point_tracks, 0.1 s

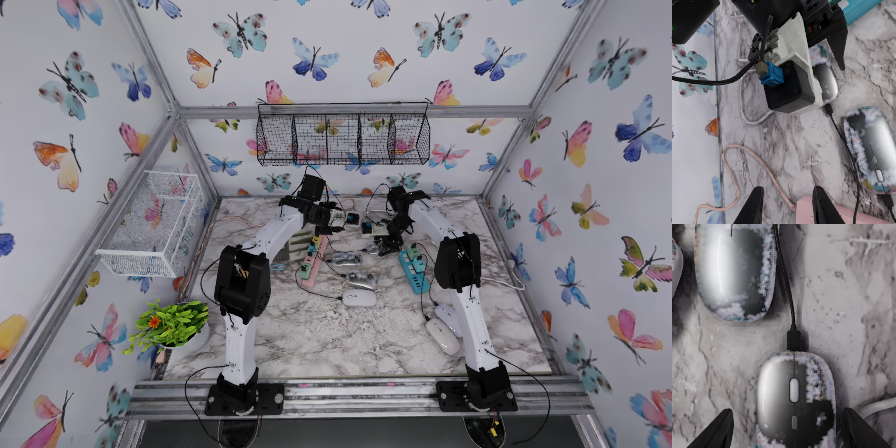R 158 78 1022, -41 62 67, -10 -76 64, 71. L 20 -2 918, 61 19 77, -14 98 -13, 31. Camera 884, 0 -63 -78
0: (398.0, 225.3, 0.942)
1: (382.1, 256.1, 0.993)
2: (377.0, 235.7, 1.051)
10: (317.5, 215.6, 0.826)
11: (340.9, 231.1, 0.915)
12: (343.1, 215.8, 0.921)

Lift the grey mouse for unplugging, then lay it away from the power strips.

0: (397.7, 225.3, 0.945)
1: (381.6, 255.6, 0.998)
2: (377.0, 235.2, 1.055)
10: (317.5, 215.6, 0.826)
11: (340.9, 231.0, 0.915)
12: (343.1, 216.0, 0.921)
